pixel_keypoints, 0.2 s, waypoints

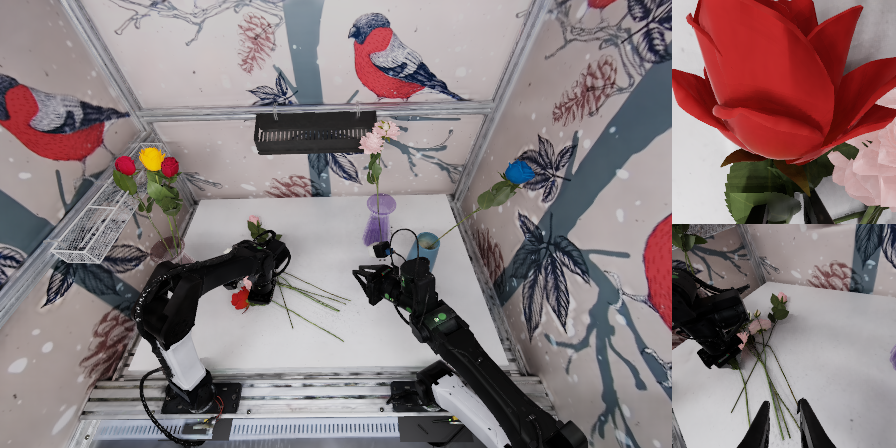R 63 127 730, -68 -27 68, 73 -33 60, 23. L -235 244 902, -15 64 75, 8 -75 66, 24. Camera 871, -2 -64 -77

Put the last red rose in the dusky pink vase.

R561601500517578497530565503 L427584501429607492428616510
